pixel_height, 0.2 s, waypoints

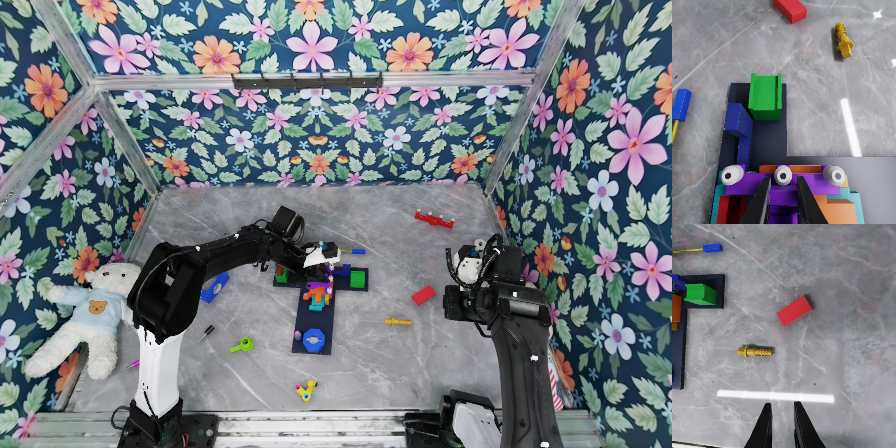R 238 704 338, -18 88 45, 98 20 0, 16. L -40 817 471, 71 70 -6, -7 -2 -100, 19. Camera 883, -1 78 62, 100 1 0

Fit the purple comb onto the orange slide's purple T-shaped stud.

R451303179500500500499 L326277059498500501488
